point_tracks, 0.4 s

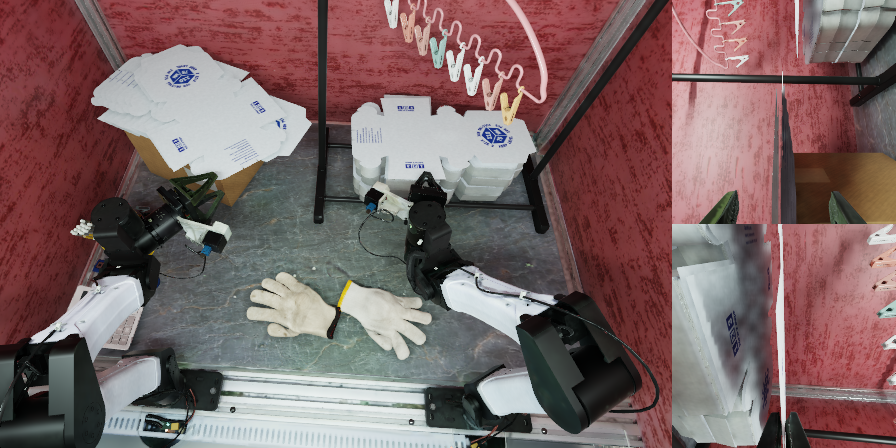R 184 -92 790, 19 -80 57, 0 -58 -82, 2. L -235 -71 750, 68 -62 39, -1 53 85, 53. Camera 853, 1 -50 -86
0: (422.8, 226.2, 0.722)
1: (425.8, 182.2, 0.799)
2: (427.8, 175.0, 0.781)
10: (160.7, 225.7, 0.703)
11: (218.8, 198.2, 0.781)
12: (209.0, 174.9, 0.719)

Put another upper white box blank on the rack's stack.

0: (422.6, 214.3, 0.732)
1: (426.9, 172.9, 0.810)
2: (429.1, 166.0, 0.794)
10: (166.1, 219.1, 0.704)
11: (223.1, 191.0, 0.781)
12: (213.7, 168.0, 0.717)
